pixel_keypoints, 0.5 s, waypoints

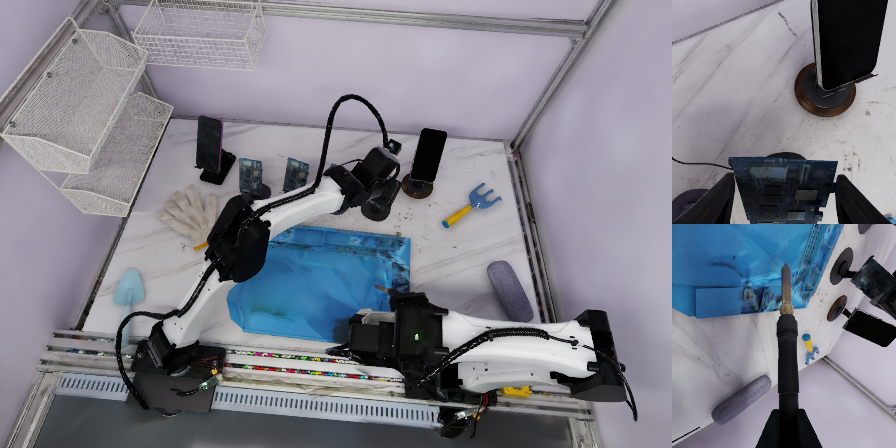R 152 156 737, 18 -24 95, -22 -96 -20, 11. L 124 -108 963, 39 -18 90, 83 50 -25, 62. Camera 889, 3 -50 -86

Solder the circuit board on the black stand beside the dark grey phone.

R576662500577622499575609502 L532445499558449501535429498
